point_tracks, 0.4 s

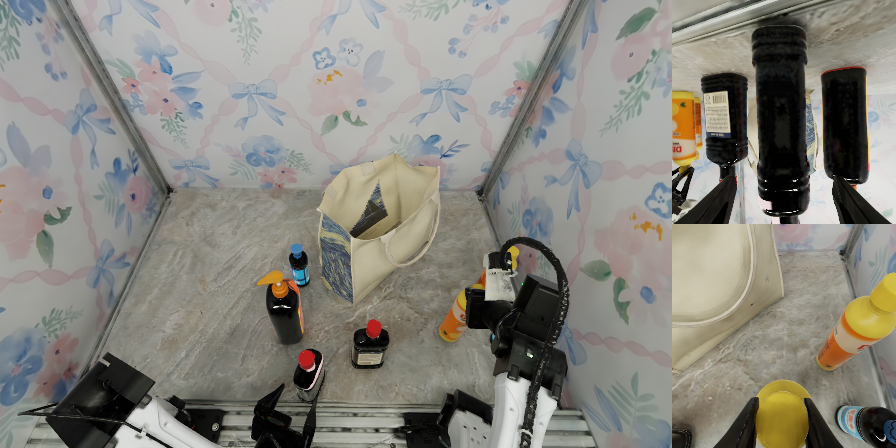R 300 147 693, 1 -22 98, 100 2 -1, 30. L -79 352 662, 30 -39 87, -94 -29 20, 70. Camera 856, 0 -64 -77
0: (505.8, 322.4, 0.576)
1: (465.7, 293.2, 0.693)
2: (489.7, 293.6, 0.693)
10: (268.3, 458.2, 0.558)
11: (276.9, 389.6, 0.671)
12: (317.5, 407.1, 0.653)

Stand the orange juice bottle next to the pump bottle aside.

0: (506.3, 321.3, 0.578)
1: (473.3, 293.5, 0.696)
2: (482.8, 293.6, 0.696)
10: (267.1, 456.7, 0.551)
11: (277.1, 387.3, 0.664)
12: (318.0, 405.1, 0.645)
